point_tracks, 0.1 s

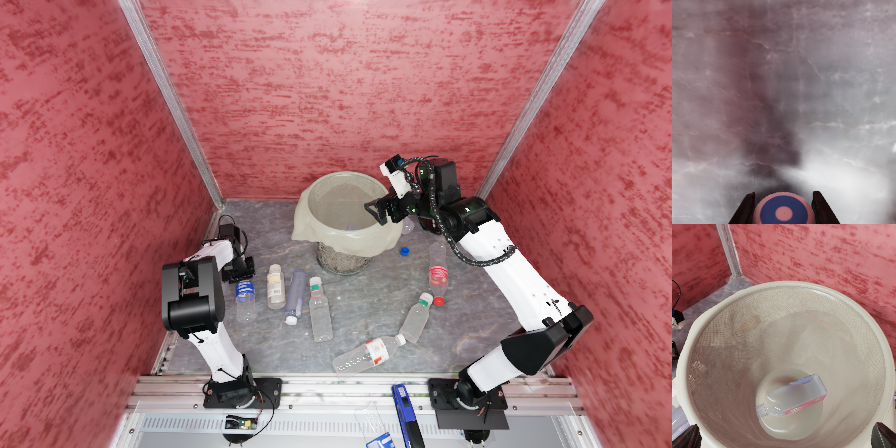R 118 -67 715, -59 -18 79, 75 -50 44, 89. L -321 189 948, -5 51 86, 96 -21 18, 29. Camera 882, 1 -64 -77
0: (418.5, 204.3, 0.621)
1: (366.4, 208.3, 0.691)
2: (394.3, 189.5, 0.739)
10: (235.0, 264.8, 0.845)
11: (251.5, 276.3, 0.953)
12: (237.1, 279.8, 0.944)

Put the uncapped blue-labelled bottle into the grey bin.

0: (412.6, 209.8, 0.615)
1: (359.9, 209.6, 0.682)
2: (389.6, 193.8, 0.734)
10: (231.4, 257.9, 0.812)
11: (244.5, 271.5, 0.917)
12: (238.5, 273.0, 0.914)
